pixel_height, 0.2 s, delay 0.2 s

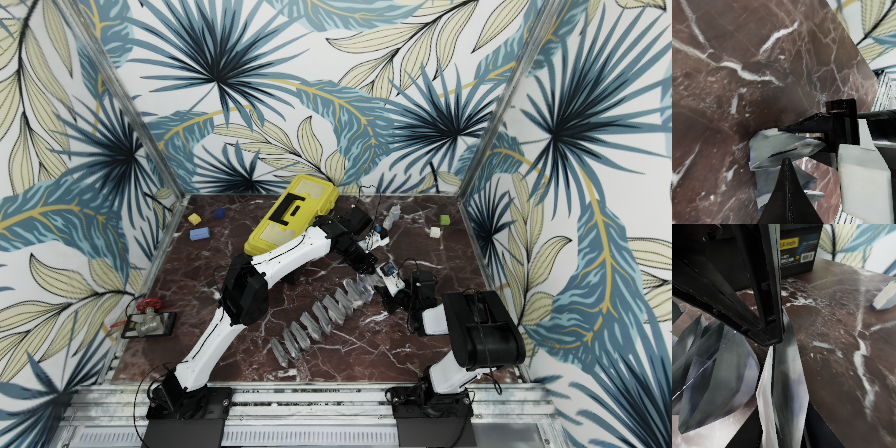R 142 855 433, -54 52 66, 77 0 64, 21. L 112 792 451, 56 82 -7, 50 -41 -76, 0. Camera 894, 0 78 62, 100 0 0

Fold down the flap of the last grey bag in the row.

R380286039500500500489 L371271107499500501500
